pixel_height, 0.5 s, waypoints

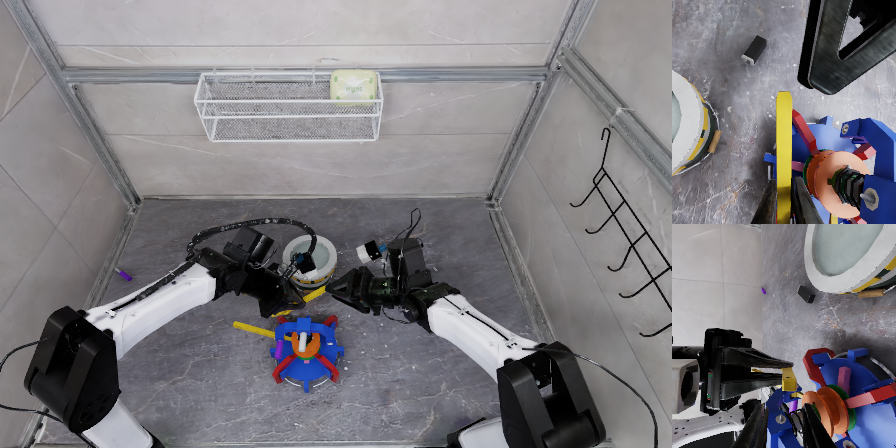R 0 711 419, -87 43 23, 45 89 3, 25. L -79 747 417, 65 76 9, 27 -11 -96, 9. Camera 885, 0 76 65, 100 0 0

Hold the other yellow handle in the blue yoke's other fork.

R329293168500500500501 L299301139501499499491
